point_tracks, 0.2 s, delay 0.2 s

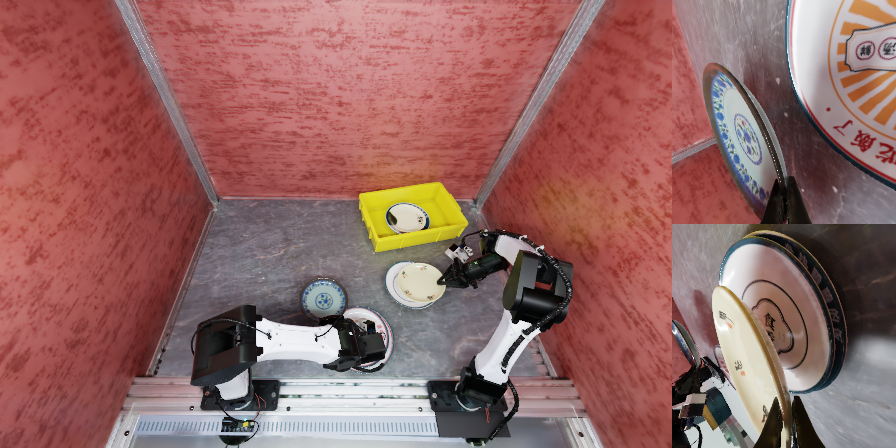R 343 189 901, -70 47 54, 71 53 46, 6. L -22 283 807, -19 -10 98, 9 99 12, 5. Camera 889, 1 -64 -77
0: (478.0, 268.2, 0.837)
1: (439.7, 280.7, 0.895)
2: (444.0, 284.2, 0.907)
10: (336.5, 343.2, 0.690)
11: (328.8, 325.6, 0.808)
12: (328.0, 317.5, 0.805)

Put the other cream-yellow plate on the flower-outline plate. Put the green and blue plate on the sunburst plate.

0: (477.5, 265.3, 0.841)
1: (439.3, 277.0, 0.901)
2: (442.5, 279.8, 0.911)
10: (347.2, 363.7, 0.658)
11: (342.0, 341.2, 0.778)
12: (342.2, 334.4, 0.776)
